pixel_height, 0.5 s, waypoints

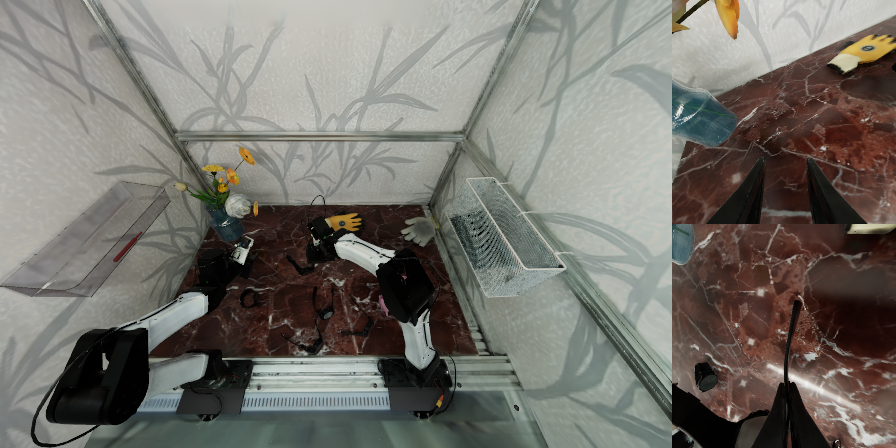R -92 713 419, -44 87 24, 89 38 26, 3. L -329 678 415, 19 48 86, 91 25 -34, 39. Camera 800, 0 77 64, 100 0 0

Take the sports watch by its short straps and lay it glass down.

R306246130534480539497 L261254147497551515499
